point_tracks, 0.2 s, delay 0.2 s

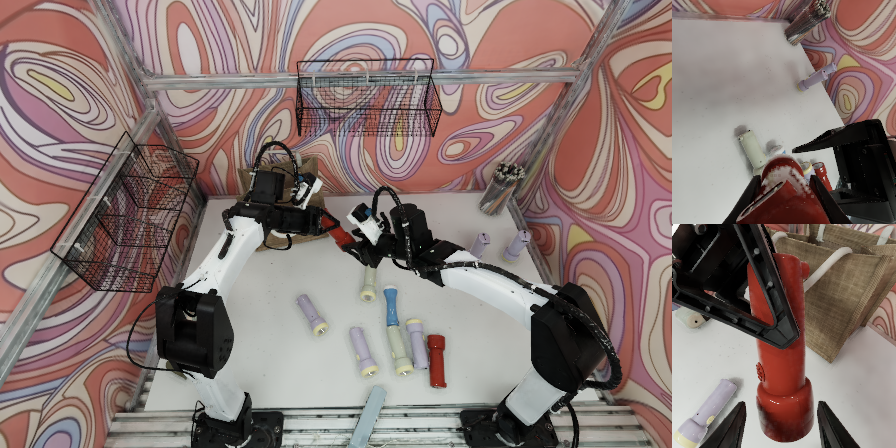R 39 43 814, -76 -6 64, 52 -66 55, 52. L -14 -2 811, 82 8 56, 57 -2 -82, 37. Camera 882, -2 -63 -78
0: (392.9, 246.1, 0.737)
1: (344.2, 251.0, 0.794)
2: (358.2, 231.4, 0.834)
10: (287.4, 218.8, 0.743)
11: (336.9, 222.9, 0.788)
12: (324.5, 223.5, 0.834)

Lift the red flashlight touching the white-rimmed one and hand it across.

0: (412.3, 264.8, 0.690)
1: (362.7, 265.0, 0.765)
2: (381.3, 247.9, 0.801)
10: (266.9, 211.3, 0.702)
11: (314.5, 214.0, 0.770)
12: (309.7, 214.1, 0.785)
